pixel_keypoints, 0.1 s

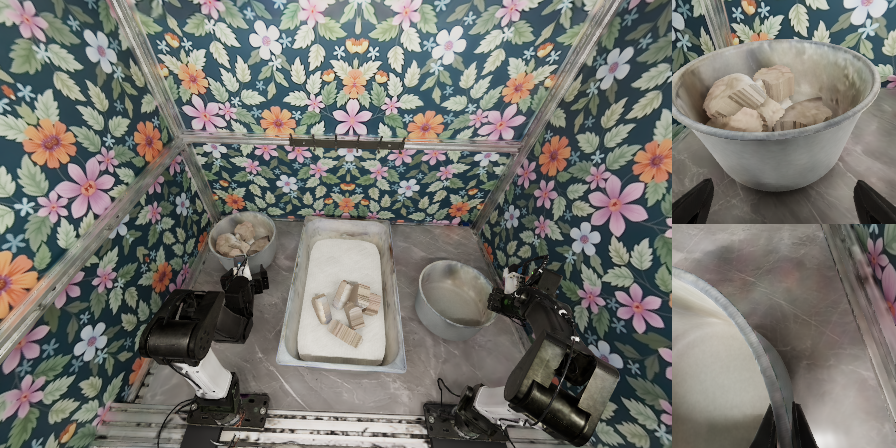R 488 239 824, 2 18 98, 94 34 -8, 8. L -301 156 897, -21 -51 84, 98 -10 19, 92. Camera 865, 1 -69 -72

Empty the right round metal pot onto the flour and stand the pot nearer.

R681621500654612500659615500 L409607500
